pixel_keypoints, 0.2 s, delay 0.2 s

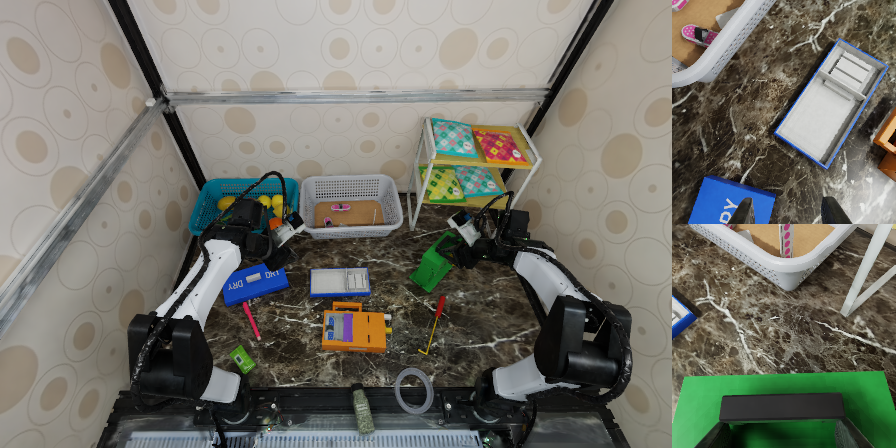R 329 67 872, -54 -1 84, 72 -53 45, 60. L -125 81 823, 51 21 83, 59 62 -52, 37. Camera 875, 0 -64 -77

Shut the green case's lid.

R658541476610545480622525473 L424534500461556497449533502
